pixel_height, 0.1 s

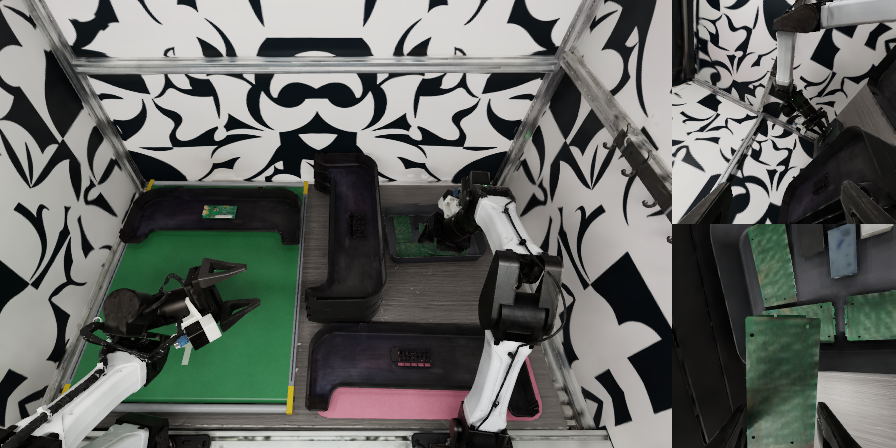R 246 798 556, -36 91 23, 91 39 -11, 47. L -156 615 330, 96 -13 23, 22 89 -40, 72. Camera 911, 1 79 61, 100 -1 0

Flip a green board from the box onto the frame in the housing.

R422242149502502515489 L246286297500500500499
